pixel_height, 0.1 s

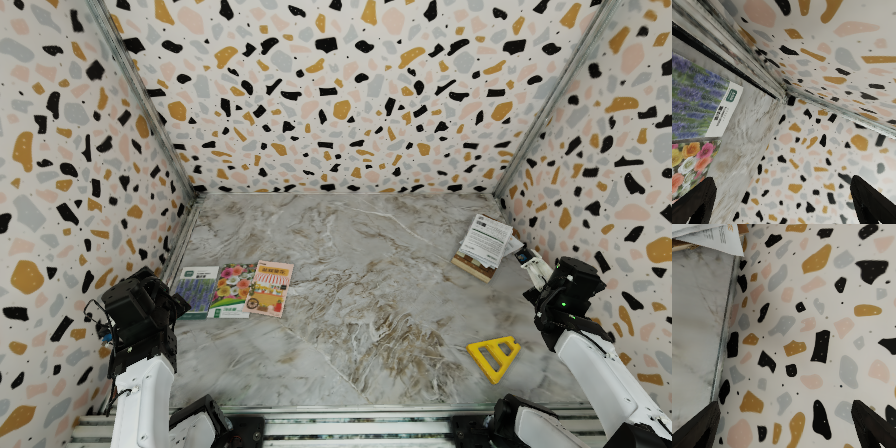R 551 616 341, 69 44 58, 48 -87 10, 94. L -401 619 330, -41 45 80, -45 -86 26, 94. Camera 795, 1 77 64, 100 -1 0

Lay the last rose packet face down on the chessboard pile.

R564284176500501502501 L159284176500500500501
